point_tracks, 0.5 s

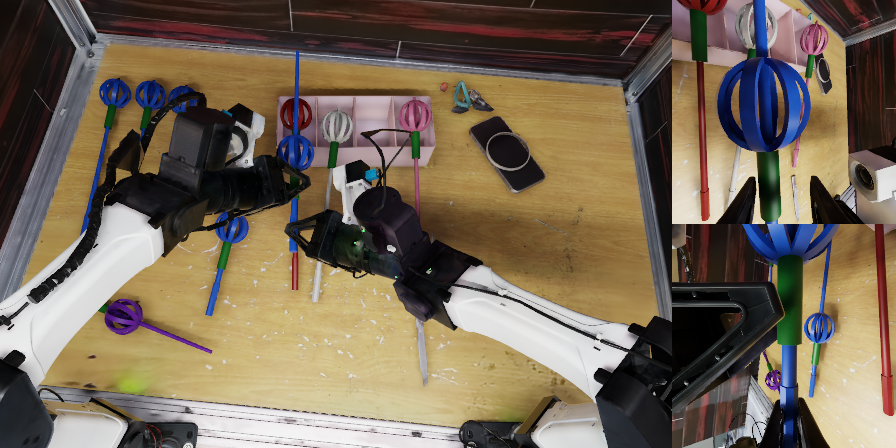R -58 10 733, -81 -19 56, 50 29 82, 11. L -63 -57 744, 66 -10 74, 71 -20 -67, 39. Camera 846, 2 -40 -92
0: (365.5, 249.1, 0.666)
1: (289.6, 227.9, 0.720)
2: (301.6, 233.7, 0.746)
10: (225.8, 189.5, 0.655)
11: (306.8, 180.2, 0.724)
12: (280.4, 190.4, 0.764)

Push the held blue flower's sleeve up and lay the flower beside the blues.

0: (365.5, 249.1, 0.666)
1: (290.1, 228.1, 0.721)
2: (301.1, 233.5, 0.745)
10: (227.1, 194.2, 0.662)
11: (303.8, 184.8, 0.737)
12: (281.7, 194.0, 0.769)
